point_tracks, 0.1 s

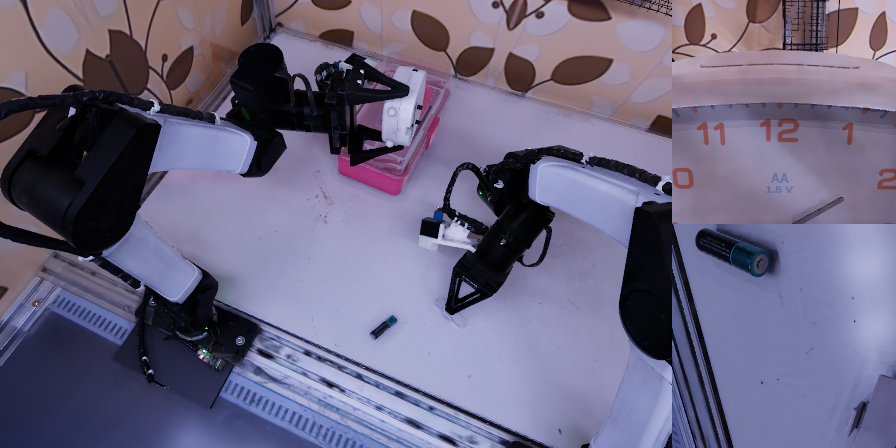R 187 122 672, -47 78 40, 48 -15 86, 29. L 81 -141 584, 98 13 -16, -6 -54 -84, 92. Camera 701, -1 -51 -86
0: (504.5, 243.1, 0.624)
1: (452.0, 306.9, 0.651)
2: (459.7, 297.2, 0.693)
10: (310.0, 111.9, 0.603)
11: (398.1, 86.8, 0.537)
12: (393.7, 148.1, 0.631)

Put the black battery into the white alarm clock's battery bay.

0: (492.3, 240.5, 0.616)
1: (447.5, 308.1, 0.651)
2: (452.0, 292.2, 0.695)
10: (310.0, 111.9, 0.603)
11: (397.2, 99.5, 0.554)
12: (394.4, 138.3, 0.614)
